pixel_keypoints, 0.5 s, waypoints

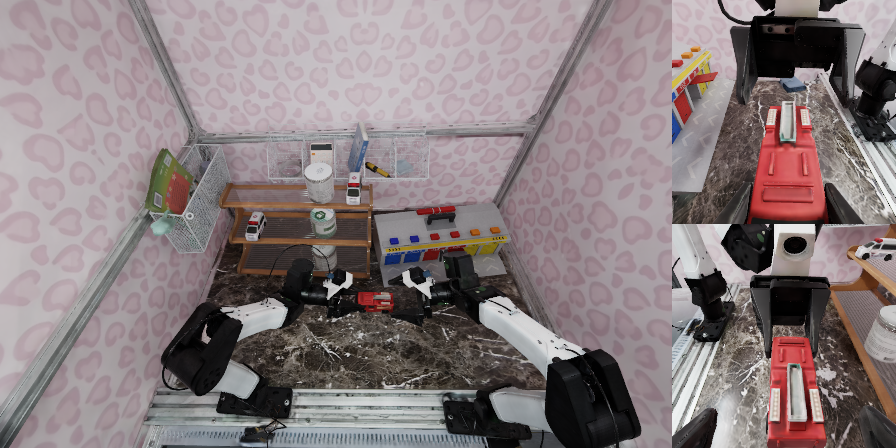R 157 199 753, -94 18 29, 7 -73 68, 88. L 68 212 782, 99 13 5, -5 70 -71, 42. Camera 898, -5 -67 -74

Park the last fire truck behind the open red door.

R604603501559641497557582504 L483601496525614512526604474
